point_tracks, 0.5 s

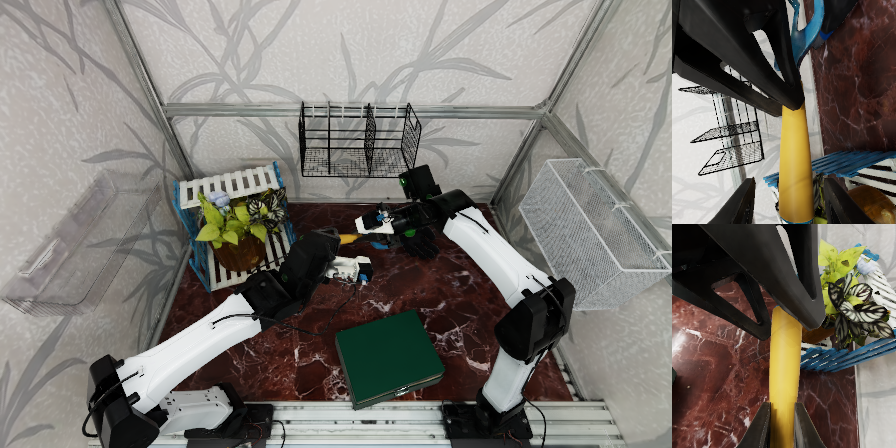R 53 29 747, -86 32 39, -24 -94 25, 18. L -12 41 716, 30 -41 86, -16 87 47, 49. Camera 883, 1 -65 -76
0: (405.3, 219.9, 0.701)
1: (360.0, 243.7, 0.742)
2: (355.9, 228.8, 0.751)
10: (311.5, 269.8, 0.613)
11: (328.5, 254.2, 0.732)
12: (332.9, 228.9, 0.700)

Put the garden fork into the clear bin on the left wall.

0: (405.4, 219.9, 0.701)
1: (359.0, 240.2, 0.745)
2: (356.9, 232.3, 0.749)
10: (314.3, 267.2, 0.625)
11: (331.8, 249.0, 0.740)
12: (335.2, 230.9, 0.716)
